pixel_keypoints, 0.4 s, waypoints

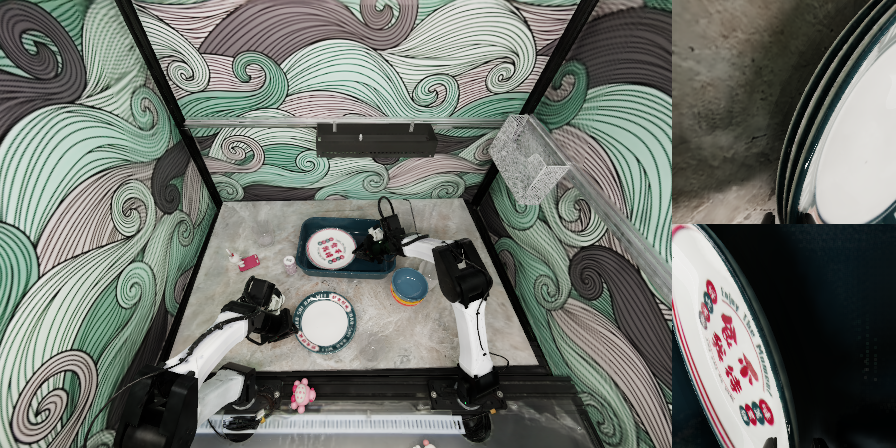R 78 111 1026, -74 25 62, 61 64 47, 18. L -130 326 830, 51 47 72, 83 -49 -26, 15. Camera 884, 0 -65 -76

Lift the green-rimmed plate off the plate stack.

R547534500517538497524549503 L429646498461655500454660497
